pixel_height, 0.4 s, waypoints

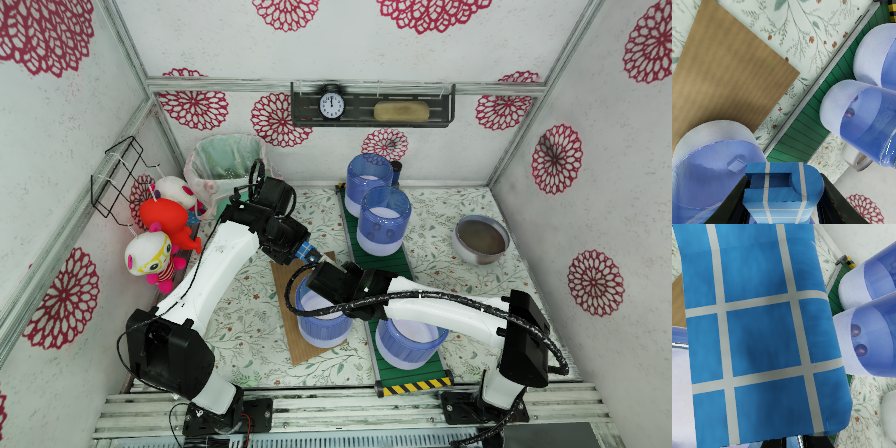R 33 702 393, -9 69 71, 66 -50 57, 10. L -75 656 445, 34 88 33, 56 -47 68, 44. Camera 888, 2 78 62, 100 -2 0

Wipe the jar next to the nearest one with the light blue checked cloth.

R340277179498501502490 L273276225495478502456
